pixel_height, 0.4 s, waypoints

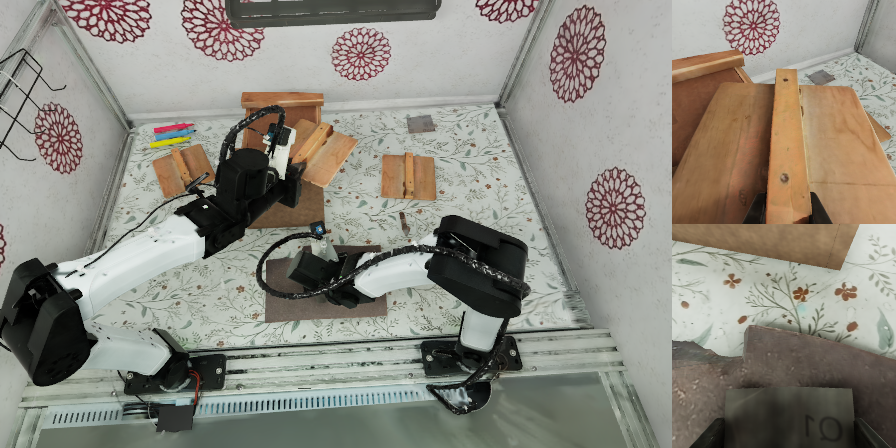R -49 830 404, -23 74 63, 96 5 29, 64. L -90 608 518, 43 35 83, 89 0 -46, 19. Camera 861, -2 85 53, 100 2 0

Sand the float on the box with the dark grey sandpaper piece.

R325262056499504500490 L297166253500500500481
